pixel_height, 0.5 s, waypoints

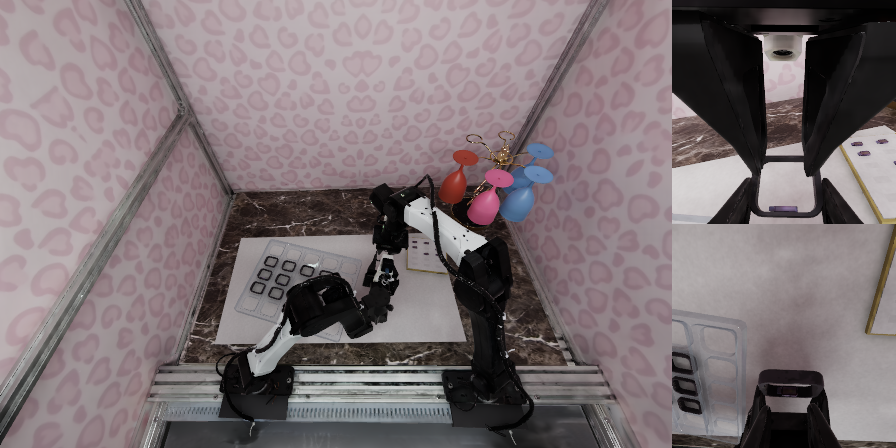R 114 762 465, -12 99 1, 98 12 -15, 26. L 110 792 453, 19 2 98, 98 11 -19, 47. Camera 887, -4 79 61, 100 5 0

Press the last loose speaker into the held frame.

R414258118508497498503 L381267067489500500456
